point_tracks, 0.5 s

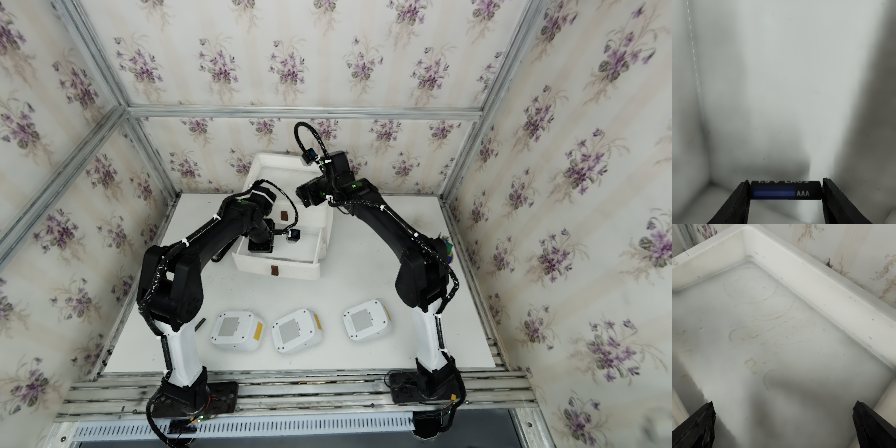R -77 -116 891, -52 -17 83, 77 -51 38, 89. L -220 64 931, 3 38 92, -1 92 -38, 44. Camera 882, 3 -64 -77
0: (331.0, 189.1, 0.791)
1: (296.6, 194.7, 0.870)
2: (325.0, 178.2, 0.911)
10: (257.4, 230.2, 0.820)
11: (266.8, 253.3, 0.918)
12: (268.8, 234.4, 0.943)

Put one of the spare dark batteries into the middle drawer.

0: (333.1, 197.4, 0.804)
1: (299.4, 203.3, 0.884)
2: (327.5, 186.8, 0.926)
10: (259.1, 229.9, 0.823)
11: (269.8, 250.8, 0.925)
12: (271.7, 235.2, 0.944)
